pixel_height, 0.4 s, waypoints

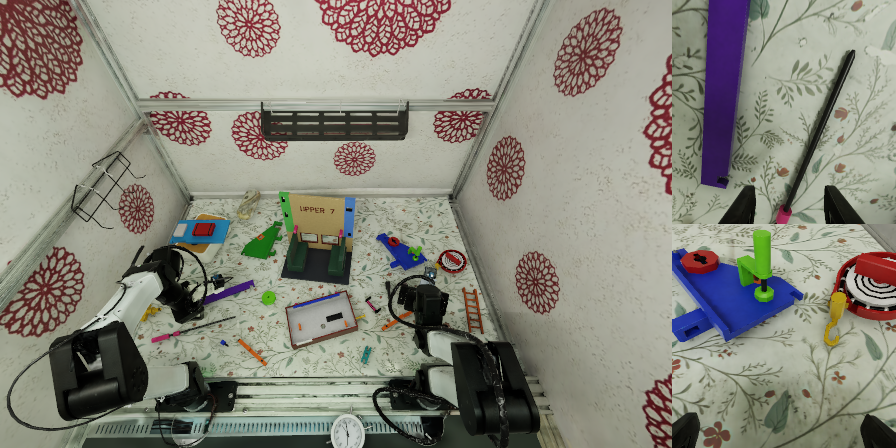R 271 833 419, 21 54 82, 97 0 -24, 93. L -413 805 337, 7 99 8, 58 3 -81, 40. Camera 879, 0 77 64, 100 0 0

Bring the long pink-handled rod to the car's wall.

R421289046 L190318068499524495499
